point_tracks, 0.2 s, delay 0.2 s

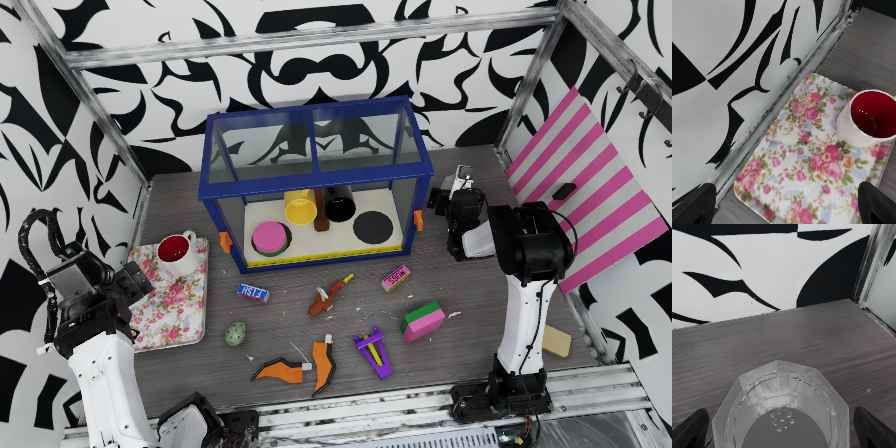R 329 -98 1042, 15 -62 77, 99 12 -10, 95. L -451 129 740, -48 -6 87, 76 -52 39, 89. Camera 889, -3 -56 -83
0: (457.4, 215.0, 0.950)
1: (432.6, 186.9, 1.048)
2: (474.3, 191.3, 1.036)
10: (106.4, 303.8, 0.635)
11: (136.4, 273.2, 0.761)
12: (81.8, 305.4, 0.719)

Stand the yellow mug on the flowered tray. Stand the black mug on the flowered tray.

0: (460.9, 236.9, 0.895)
1: (436.1, 204.3, 0.992)
2: (480.1, 211.2, 0.980)
10: (163.1, 289.6, 0.638)
11: (176.9, 238.5, 0.731)
12: (135.4, 255.6, 0.713)
